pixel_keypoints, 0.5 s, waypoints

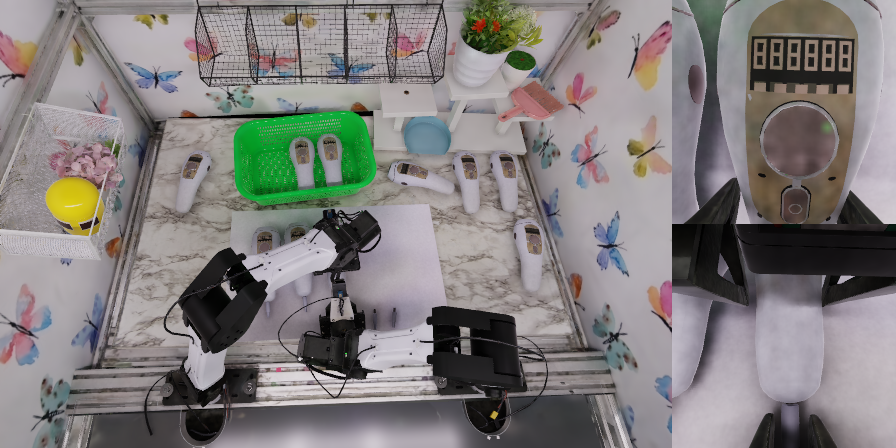R 9 190 882, -9 -47 88, 99 -10 5, 20. L -5 94 906, -6 21 98, 99 -11 8, 62. Camera 894, 2 -44 -90

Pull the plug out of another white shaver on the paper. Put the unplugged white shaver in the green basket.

R509670500499616500507615499 L502548507505555504492557508
